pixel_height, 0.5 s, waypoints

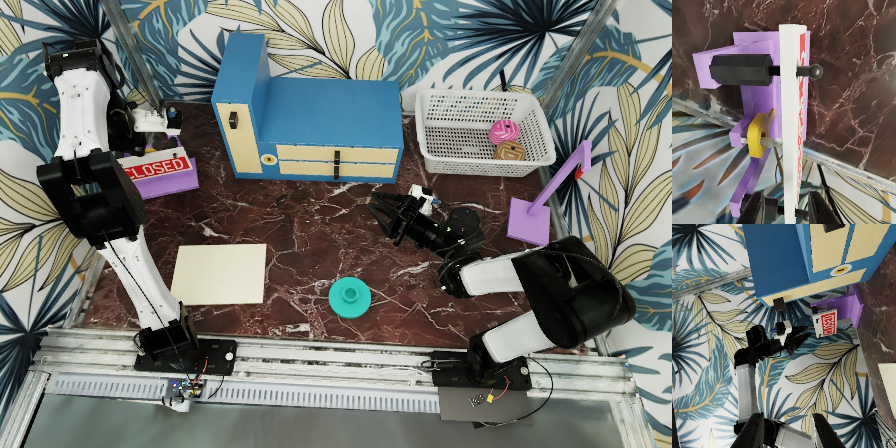R 95 660 455, -83 -5 56, -18 97 -18, 26. L -424 659 594, -7 98 20, 28 21 -94, 24. Camera 848, 2 86 52, 100 -2 0

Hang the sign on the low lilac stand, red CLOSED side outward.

R375202188500500500499 L135141208509500503501
